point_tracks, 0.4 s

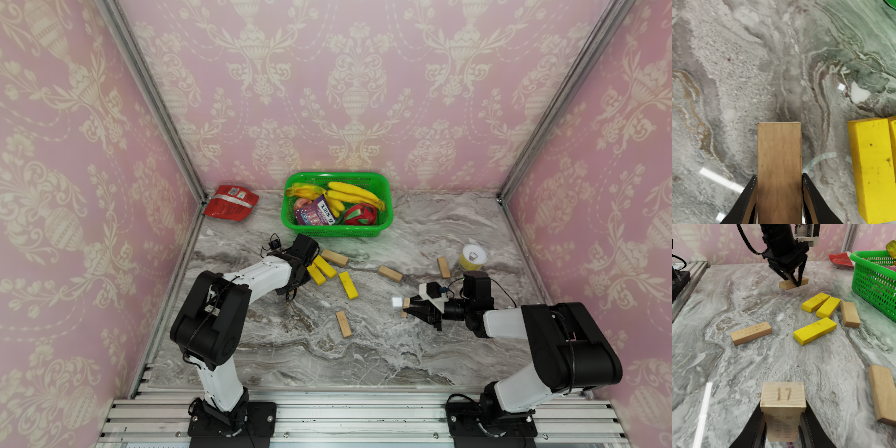R 196 222 863, -93 2 36, 22 -77 60, 24. L -143 169 962, -19 26 95, 87 -40 28, 29. Camera 897, 0 -62 -78
0: (455.1, 309.3, 0.821)
1: (407.3, 313.4, 0.850)
2: (408.6, 298.4, 0.877)
10: (291.1, 275.9, 0.849)
11: (296.1, 276.3, 0.969)
12: (281.4, 283.5, 0.955)

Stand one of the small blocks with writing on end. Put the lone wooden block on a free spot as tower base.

0: (453.8, 313.0, 0.825)
1: (406.5, 313.4, 0.856)
2: (406.9, 306.6, 0.869)
10: (286.9, 276.8, 0.848)
11: (286.2, 278.3, 0.964)
12: (280.2, 281.4, 0.958)
